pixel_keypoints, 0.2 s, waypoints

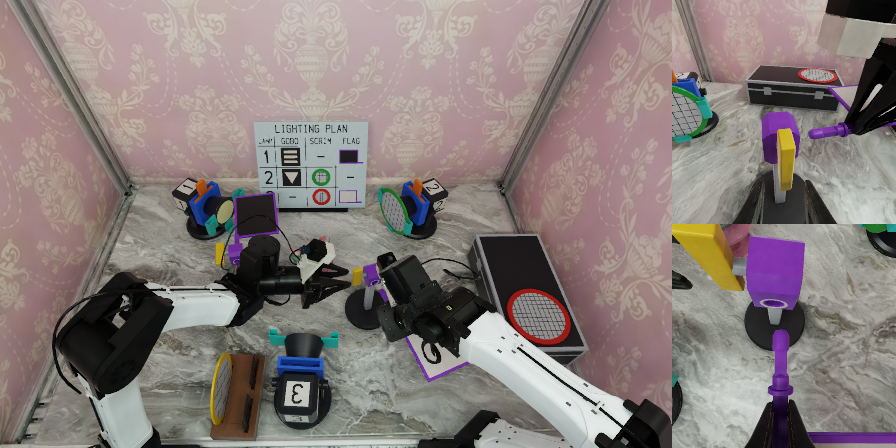R 116 176 794, -15 17 97, 93 -32 20, 10. L 16 113 833, 97 0 26, 17 75 -64, 28. Camera 879, 1 -63 -77

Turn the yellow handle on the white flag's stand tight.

R579637499554634500562629498 L461579504521594500515561504
